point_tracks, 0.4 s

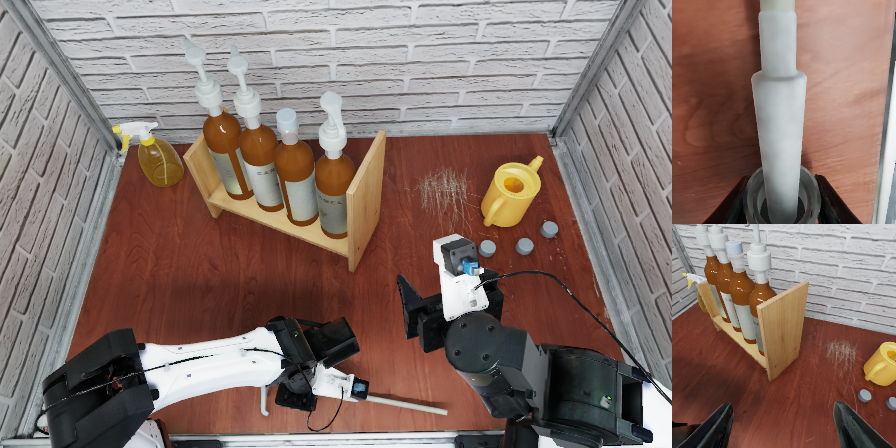R 125 68 593, -29 -57 77, 94 -30 14, 70. L -57 302 829, 4 52 85, -20 84 -50, 43. Camera 892, -3 -52 -86
0: (478.8, 345.1, 0.501)
1: (398.9, 285.8, 0.587)
2: (460.7, 264.4, 0.600)
10: (298.6, 370.9, 0.727)
11: (301.5, 404.0, 0.813)
12: (309.4, 369.2, 0.845)

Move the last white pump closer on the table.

0: (479.0, 345.2, 0.501)
1: (398.6, 285.9, 0.587)
2: (461.1, 264.3, 0.600)
10: (298.7, 371.3, 0.726)
11: (300.0, 411.4, 0.807)
12: (311.1, 363.0, 0.851)
